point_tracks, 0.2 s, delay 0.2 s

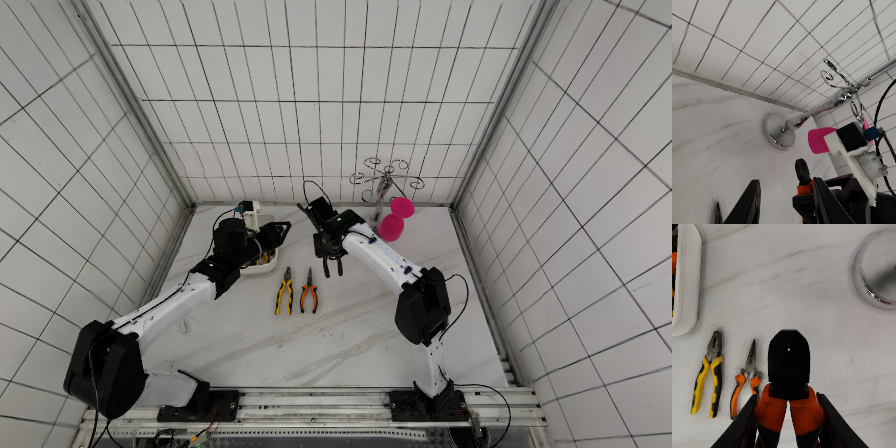R -19 76 877, -9 26 96, 99 -10 12, 42. L -153 10 819, 57 -42 71, 68 -24 -69, 36. Camera 899, 0 -65 -76
0: (333.2, 240.4, 0.762)
1: (319.9, 249.6, 0.873)
2: (339.8, 247.4, 0.881)
10: (251.0, 247.3, 0.734)
11: (288.8, 225.2, 0.800)
12: (278.0, 229.7, 0.838)

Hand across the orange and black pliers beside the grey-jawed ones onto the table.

0: (331.1, 259.3, 0.822)
1: (328.7, 272.3, 0.928)
2: (334.8, 272.2, 0.928)
10: (247.1, 243.8, 0.759)
11: (281.8, 232.1, 0.852)
12: (268.5, 236.6, 0.878)
